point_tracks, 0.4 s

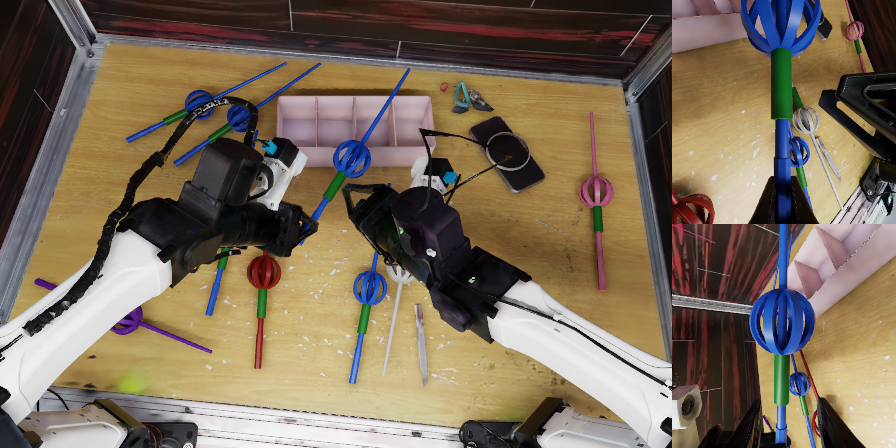R 30 -35 727, -51 -49 71, 47 53 71, 40. L -41 2 732, 65 2 76, 74 23 -63, 11. Camera 846, 2 -40 -92
0: (408.5, 242.1, 0.642)
1: (347.5, 187.2, 0.705)
2: (366.0, 210.9, 0.748)
10: (241.9, 223.7, 0.640)
11: (315.0, 228.1, 0.722)
12: (300.0, 223.0, 0.742)

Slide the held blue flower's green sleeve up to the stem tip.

0: (381.0, 232.6, 0.663)
1: (325.0, 179.0, 0.726)
2: (343.3, 203.2, 0.769)
10: (241.9, 223.7, 0.640)
11: (314.9, 228.0, 0.722)
12: (300.1, 223.1, 0.741)
